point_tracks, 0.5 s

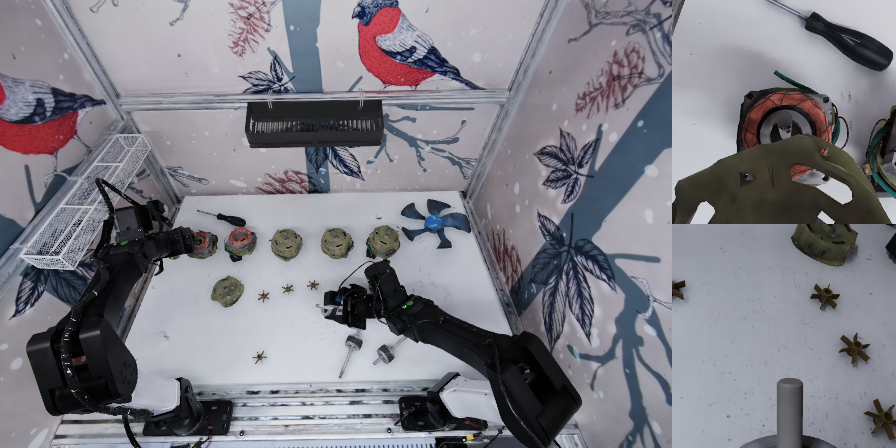R -14 217 793, -82 19 53, 6 -90 42, 44. L -443 49 863, -6 -5 100, 98 -21 5, 81. Camera 880, -1 -64 -77
0: (372.0, 306.1, 0.729)
1: (329.7, 321.3, 0.780)
2: (331.4, 296.0, 0.807)
10: (155.1, 247.0, 0.744)
11: (195.6, 237.9, 0.866)
12: (159.4, 245.5, 0.861)

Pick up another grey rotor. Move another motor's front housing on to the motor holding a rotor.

0: (371.9, 305.9, 0.729)
1: (330.2, 312.2, 0.789)
2: (330.8, 304.3, 0.797)
10: (160.9, 233.5, 0.780)
11: (196.5, 225.2, 0.901)
12: (165.7, 231.5, 0.897)
